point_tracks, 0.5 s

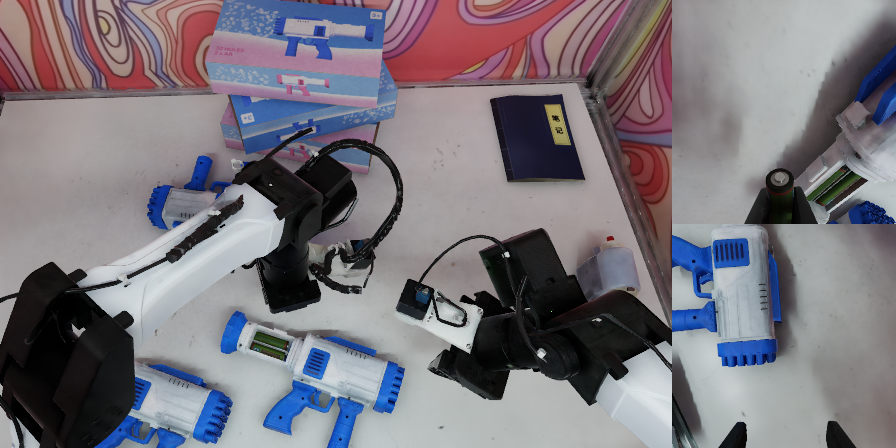R 131 154 669, -43 28 86, 40 -79 46, 45. L -68 101 763, -6 53 85, 30 82 -49, 13. Camera 795, 2 -49 -87
0: (512.8, 341.3, 0.566)
1: (434.7, 375.2, 0.654)
2: (451.5, 326.9, 0.684)
10: (285.0, 255.3, 0.661)
11: (290.1, 307.2, 0.755)
12: (283.9, 286.0, 0.771)

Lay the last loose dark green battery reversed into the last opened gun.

0: (512.9, 341.2, 0.566)
1: (434.7, 375.0, 0.654)
2: (451.4, 326.9, 0.684)
10: (227.1, 265.5, 0.633)
11: (239.6, 311.0, 0.732)
12: (238.9, 297.1, 0.742)
